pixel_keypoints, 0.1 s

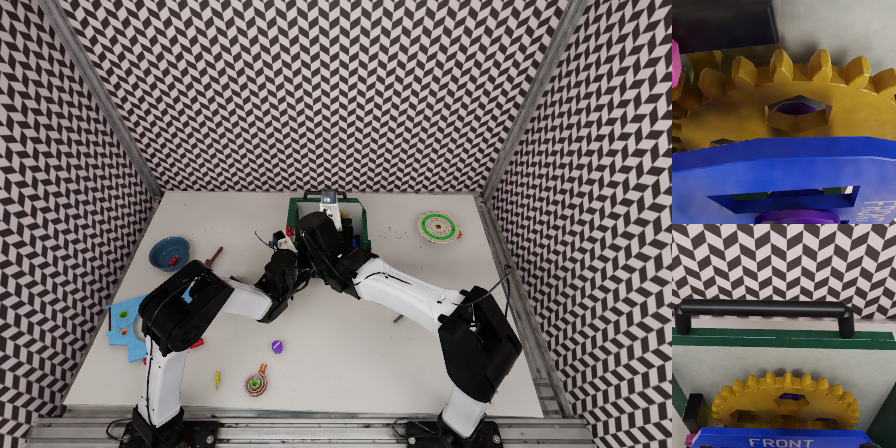R -14 -9 827, -1 -48 88, 100 -1 0, 55. L -29 43 921, 53 -60 60, 14 -64 -76, 19. Camera 870, 0 -64 -77

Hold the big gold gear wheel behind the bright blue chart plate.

R496535501480492497513493499 L462570494489519496488529490
